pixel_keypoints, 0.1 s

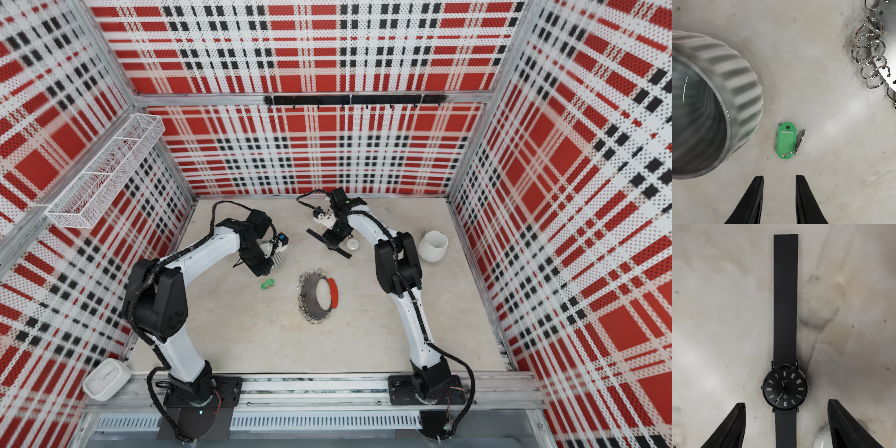R -9 58 1028, -27 44 86, 61 -61 51, 59. L -236 151 904, 8 55 83, 70 57 -44, 24. Camera 875, -1 -64 -77

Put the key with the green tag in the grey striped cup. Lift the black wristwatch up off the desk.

R507508525491540520506518525 L419550517433582512428570511
